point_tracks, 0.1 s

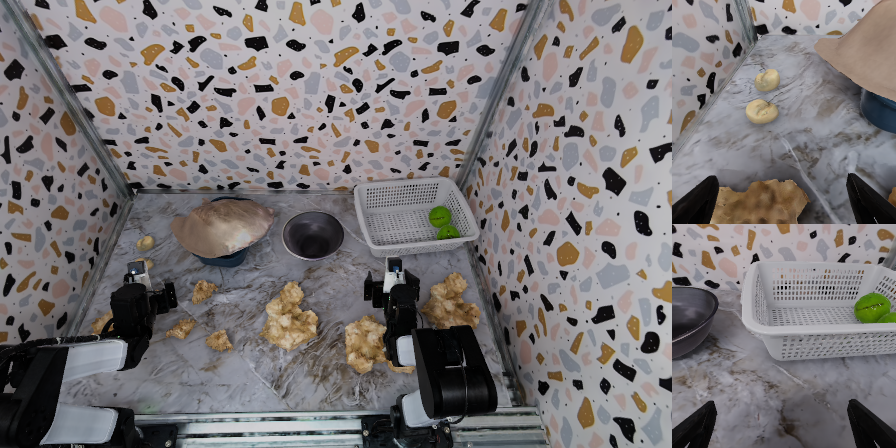R 140 137 960, -3 -55 84, 100 -4 0, 90. L -489 162 931, -32 -39 86, 95 -14 29, 90. Camera 930, 4 -63 -78
0: (395.3, 308.0, 0.860)
1: (367.5, 275.6, 0.960)
2: (408.4, 273.9, 0.960)
10: (142.3, 314.4, 0.827)
11: (171.7, 282.3, 0.947)
12: (125.1, 290.3, 0.914)

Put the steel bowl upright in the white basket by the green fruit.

0: (391.8, 306.1, 0.859)
1: (366.4, 273.7, 0.961)
2: (405.0, 273.9, 0.961)
